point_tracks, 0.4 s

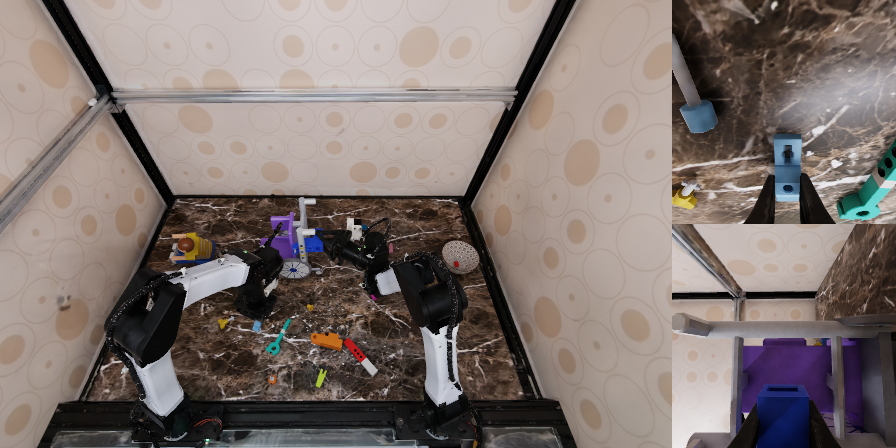R -47 38 924, -87 -39 31, -1 64 77, 30. L -219 267 894, -4 72 69, 95 25 -21, 17. Camera 888, 1 -64 -77
0: (356.2, 254.1, 0.886)
1: (319.9, 231.8, 0.905)
2: (320.4, 242.1, 0.943)
10: (253.1, 293.9, 0.811)
11: (265.1, 319.7, 0.890)
12: (253.4, 315.7, 0.898)

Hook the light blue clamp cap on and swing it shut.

0: (356.2, 254.1, 0.886)
1: (319.9, 232.4, 0.907)
2: (320.4, 241.5, 0.941)
10: (253.0, 290.1, 0.791)
11: (266.1, 313.3, 0.878)
12: (256.6, 308.7, 0.887)
